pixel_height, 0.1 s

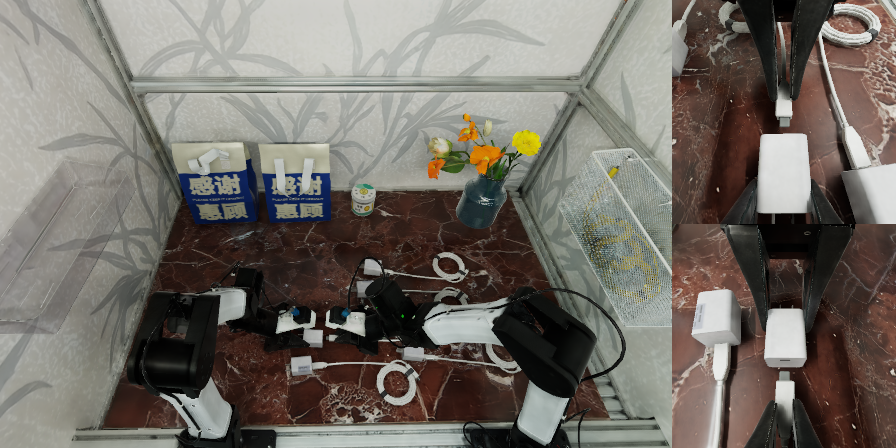R 13 840 339, -77 64 5, 4 -2 100, 12. L -71 850 343, 78 62 -4, -5 0 -100, 34. Camera 875, 0 77 63, 100 -1 0

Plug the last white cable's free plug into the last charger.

R339336038500500500488 L305337025500500500466
